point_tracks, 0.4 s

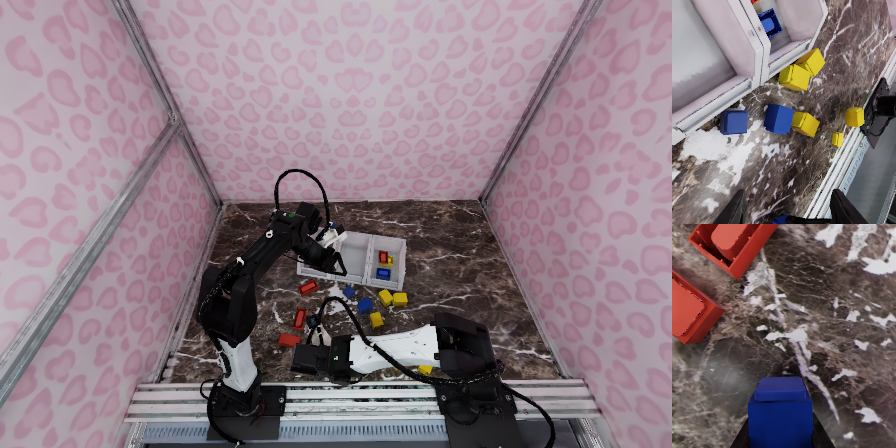R -32 372 802, -17 28 94, 88 -38 28, 31. L 4 139 829, 66 59 47, 58 1 -82, 51. Camera 889, -1 -64 -77
0: (331.3, 361.2, 0.688)
1: (316.7, 358.2, 0.795)
2: (332.6, 349.2, 0.809)
10: (308.9, 249.0, 0.772)
11: (344.6, 272.9, 0.800)
12: (330.6, 269.3, 0.858)

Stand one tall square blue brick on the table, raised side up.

0: (368.1, 326.5, 0.709)
1: (342.0, 315.6, 0.811)
2: (346.7, 310.6, 0.818)
10: (310.9, 254.1, 0.779)
11: (346.9, 279.1, 0.795)
12: (333.4, 276.7, 0.855)
